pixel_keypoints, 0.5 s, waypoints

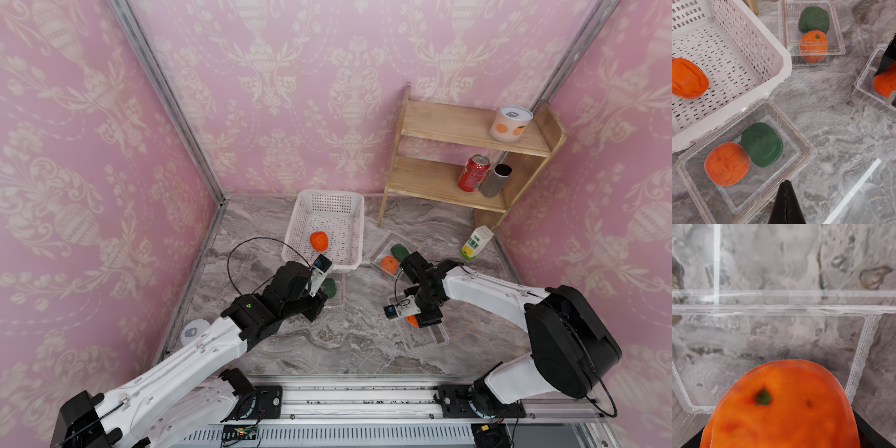R 251 275 766, 1 64 77, -22 -75 62, 69. L -40 180 670, 47 2 88, 76 49 -42, 0. Camera 798, 0 -63 -77

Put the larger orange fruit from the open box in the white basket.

R598581392589628414579588408 L458616500
